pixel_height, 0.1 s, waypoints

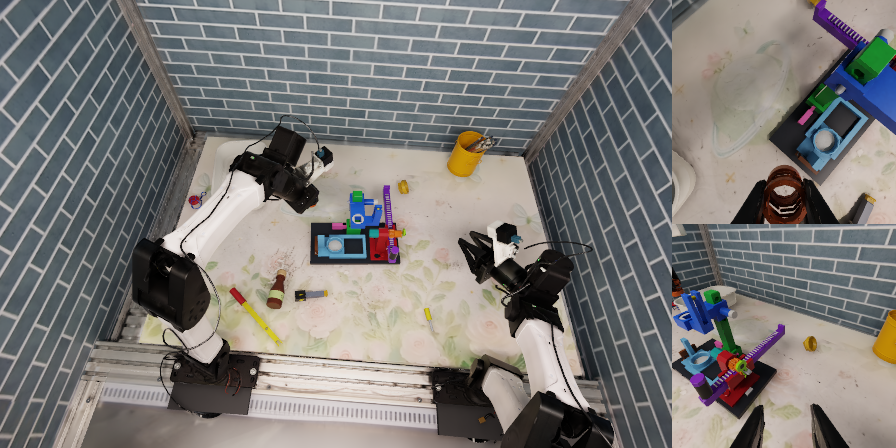R 326 714 381, -53 21 82, 84 0 54, 33. L -48 708 493, 37 86 35, 68 1 -74, 27. Camera 911, 2 86 51, 100 -2 0

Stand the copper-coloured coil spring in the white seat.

R469240197500499500500 L336204228497536501489
